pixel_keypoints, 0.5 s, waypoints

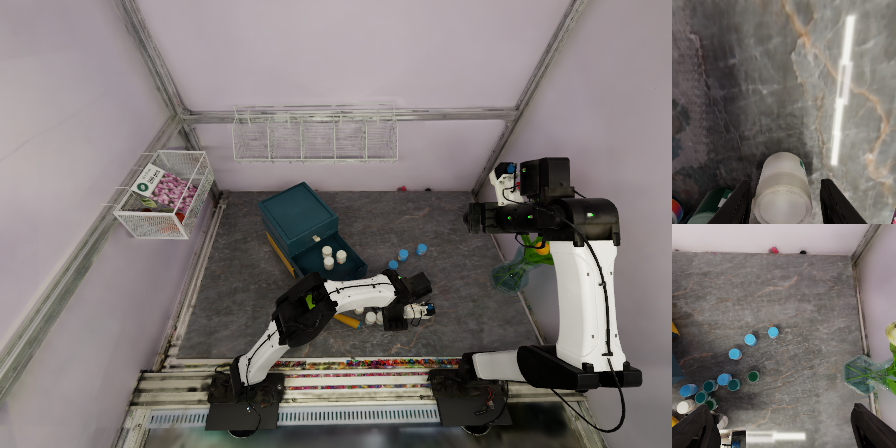R 359 -14 656, -2 -1 100, 100 -2 2, 89. L 180 303 859, 16 62 77, 1 78 -63, 47. Camera 891, 1 -62 -78

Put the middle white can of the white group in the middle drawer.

R684490500627492500672490500 L557622500559656508557634492
